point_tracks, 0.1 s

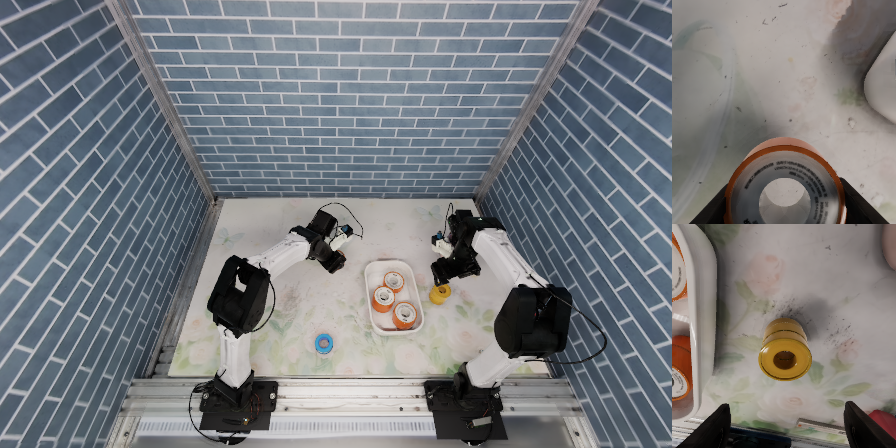R 349 169 863, 0 66 75, 94 -25 22, 77. L -6 120 963, 36 34 87, 63 60 -49, 70. Camera 901, 1 -63 -78
0: (462.3, 256.8, 0.773)
1: (435.4, 283.5, 0.853)
2: (462.2, 274.3, 0.874)
10: (320.0, 249.8, 0.859)
11: (342.7, 267.6, 0.941)
12: (326.3, 250.3, 0.985)

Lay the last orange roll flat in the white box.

0: (463.9, 255.2, 0.762)
1: (436.5, 281.6, 0.844)
2: (463.6, 272.2, 0.864)
10: (330.3, 246.5, 0.822)
11: (348.9, 260.1, 0.916)
12: (339.1, 250.4, 0.940)
